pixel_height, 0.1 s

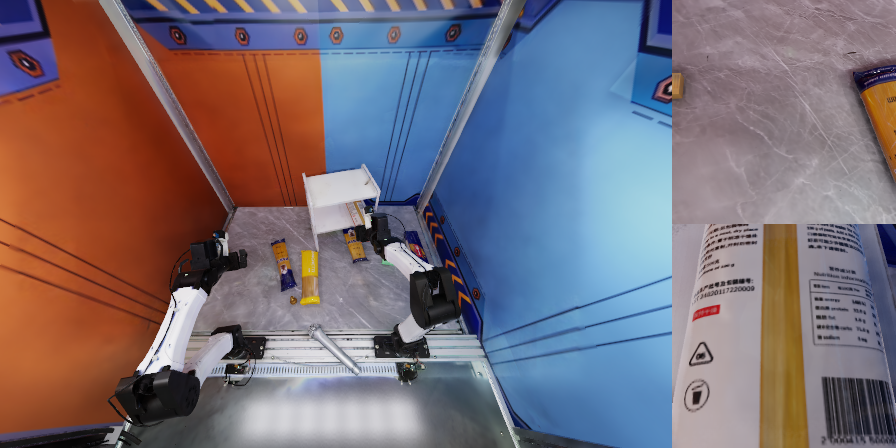R 128 710 579, -21 55 81, 97 1 25, 78. L -412 679 409, -10 69 72, 99 -1 14, 94. Camera 890, 0 76 65, 100 1 0

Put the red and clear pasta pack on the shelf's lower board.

R365226185501500500515 L233256211500500500496
